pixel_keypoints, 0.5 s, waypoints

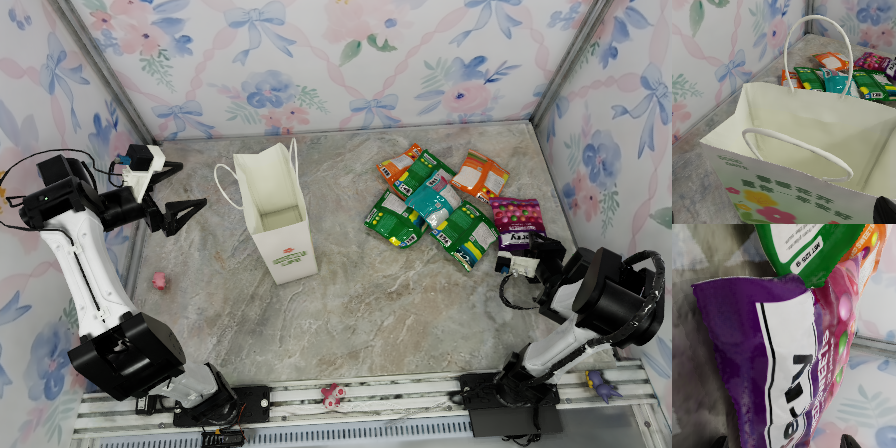R 486 50 1031, -3 -56 83, -4 -83 -56, 52. L -268 -70 746, 77 -36 52, 59 71 -38, 93. Camera 970, -2 -49 -87

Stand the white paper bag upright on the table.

R715563509691532506697502510 L284476500
